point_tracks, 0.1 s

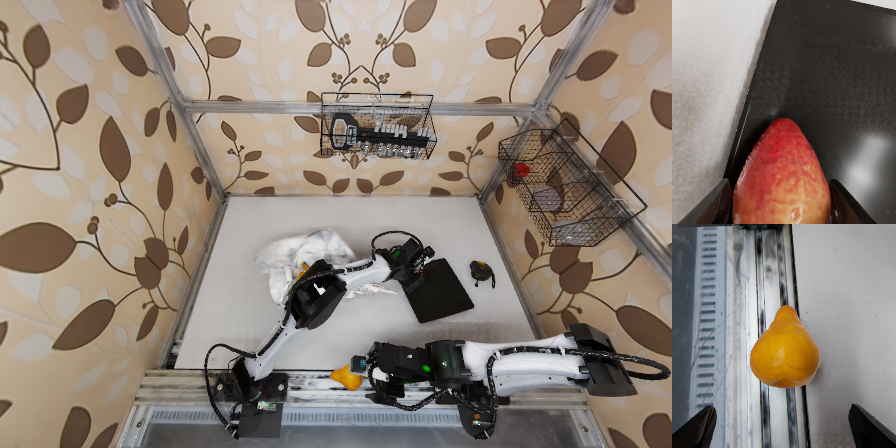R 88 393 721, -57 47 67, 8 -78 62, 88. L 257 179 955, 49 30 82, 49 68 -54, 62. Camera 890, 0 -62 -78
0: (403.9, 369.8, 0.640)
1: (369.8, 399.7, 0.687)
2: (369.9, 353.0, 0.754)
10: (400.3, 270.1, 0.857)
11: (418.5, 285.5, 0.933)
12: (403.2, 266.7, 0.978)

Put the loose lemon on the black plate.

0: (395.9, 370.2, 0.657)
1: (362.9, 399.1, 0.704)
2: (363.7, 353.6, 0.770)
10: (400.7, 266.3, 0.833)
11: (419.5, 282.3, 0.909)
12: (403.5, 263.1, 0.954)
